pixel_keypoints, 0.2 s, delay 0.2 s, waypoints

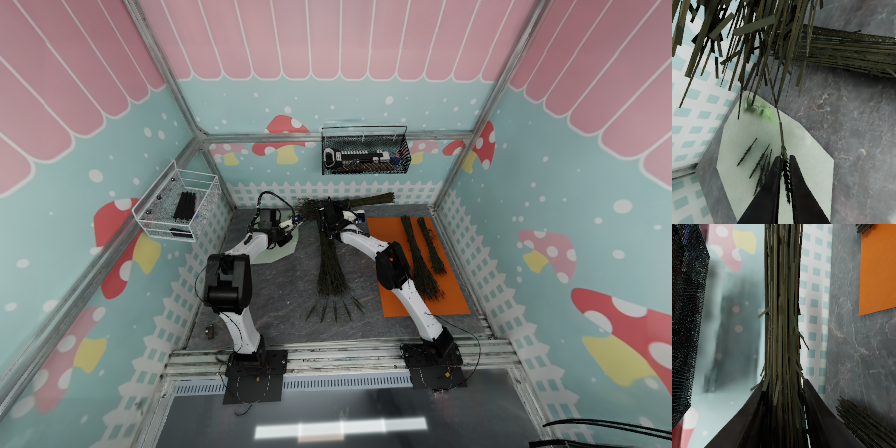R 54 -88 993, 48 -54 69, 8 81 58, 37. L -217 38 981, 23 -2 97, 58 81 -12, 8. Camera 884, 2 -65 -76

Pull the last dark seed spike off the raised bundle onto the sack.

R499492501511469512512474491 L440514507453514508452511506
